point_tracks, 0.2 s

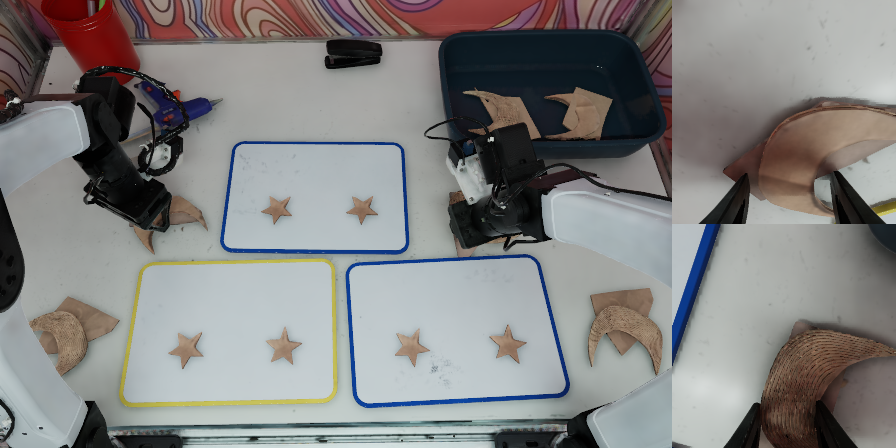R 205 -2 782, -12 10 99, 93 -33 15, 39. L -301 -10 793, 1 46 89, 87 43 -23, 58. Camera 718, -1 -45 -89
0: (500.9, 213.3, 0.664)
1: (449.7, 228.9, 0.778)
2: (483.4, 216.7, 0.787)
10: (116.5, 176.0, 0.687)
11: (166.1, 227.9, 0.784)
12: (127.8, 207.2, 0.802)

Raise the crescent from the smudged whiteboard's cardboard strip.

0: (501.1, 213.0, 0.665)
1: (453.3, 227.9, 0.780)
2: (480.4, 218.1, 0.787)
10: (117.8, 175.7, 0.690)
11: (160.3, 223.0, 0.791)
12: (135.4, 209.5, 0.803)
